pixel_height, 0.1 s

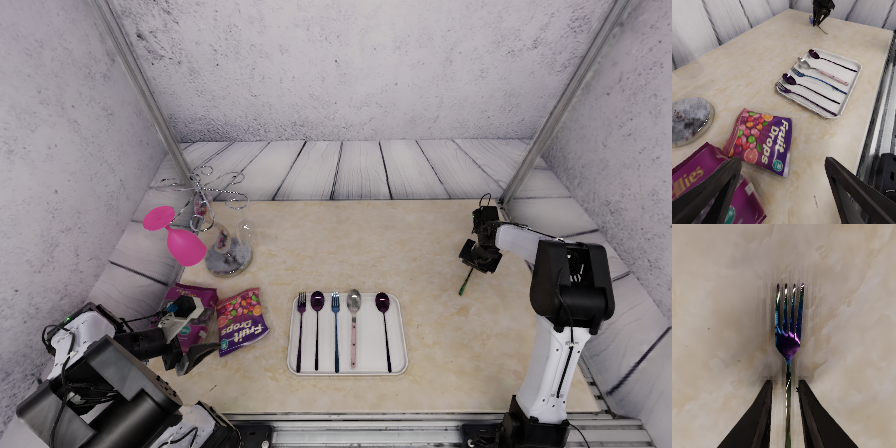R 431 783 518, 17 95 25, 81 1 -58, 27. L -293 649 257, 67 57 47, 57 0 -82, 84. Camera 800, 0 75 66, 100 1 0

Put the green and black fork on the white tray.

R474267011498500500496 L207330151500500500501
